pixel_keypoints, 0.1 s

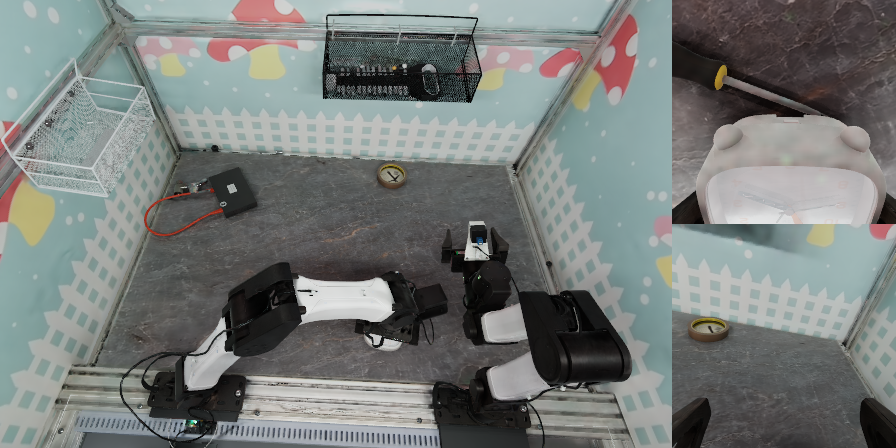R 326 25 871, 12 -78 62, 97 -4 -23, 94. L 116 247 848, 2 44 90, 98 18 -11, 92. Camera 875, 2 -57 -82

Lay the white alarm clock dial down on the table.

L554632468564654474533645469
